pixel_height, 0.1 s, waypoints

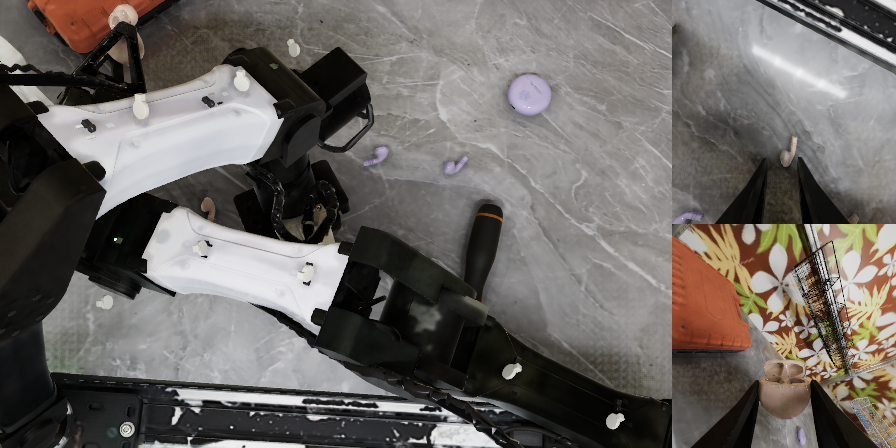R -205 628 361, 19 2 98, 50 -86 -8, 49. L -30 773 202, 16 93 -34, -91 1 -40, 32. Camera 803, 0 96 29, 100 0 0

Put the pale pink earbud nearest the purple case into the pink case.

R118048176500501501457 L304254015500501501499
